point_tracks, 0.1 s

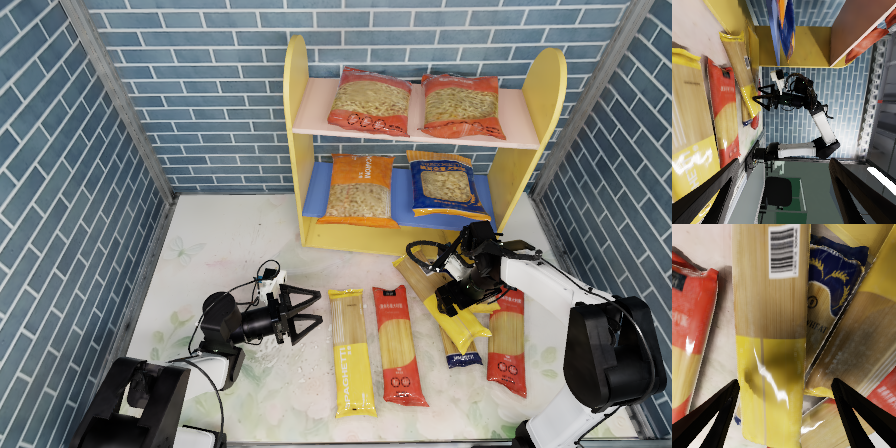R 290 182 912, -11 51 86, 90 -32 31, 91. L -42 171 774, 96 -21 18, 0 -66 -75, 92. Camera 882, -1 -64 -77
0: (479.7, 281.6, 0.809)
1: (438.9, 309.8, 0.895)
2: (476.4, 291.7, 0.929)
10: (255.6, 324.0, 0.752)
11: (313.7, 294.0, 0.732)
12: (316.2, 321.8, 0.815)

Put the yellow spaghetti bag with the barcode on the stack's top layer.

0: (487.0, 274.6, 0.775)
1: (443.8, 303.4, 0.863)
2: (482.8, 283.8, 0.896)
10: (255.6, 323.9, 0.752)
11: (313.7, 293.8, 0.732)
12: (316.2, 321.8, 0.815)
